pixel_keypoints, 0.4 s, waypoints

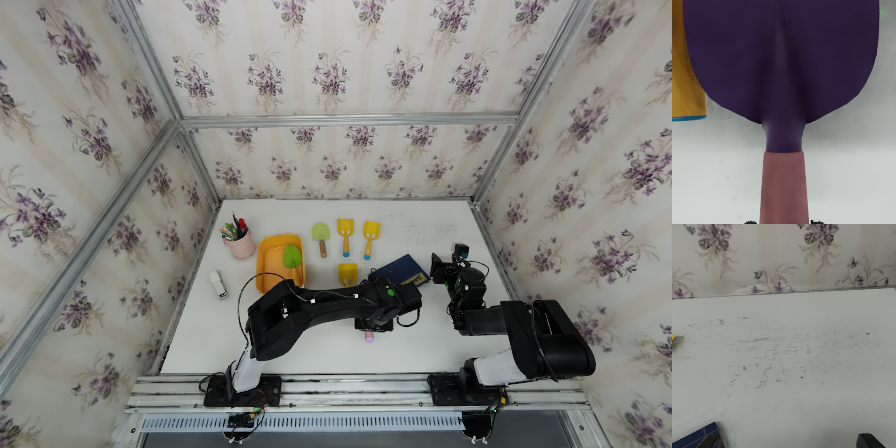R 352 108 892, 1 -60 80, 100 5 2, 59. L 96 291 807, -5 49 87, 100 7 2, 22. Camera 877, -1 -64 -76

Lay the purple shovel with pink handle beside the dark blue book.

R619592500594548500620550500 L542647545539654543532653543
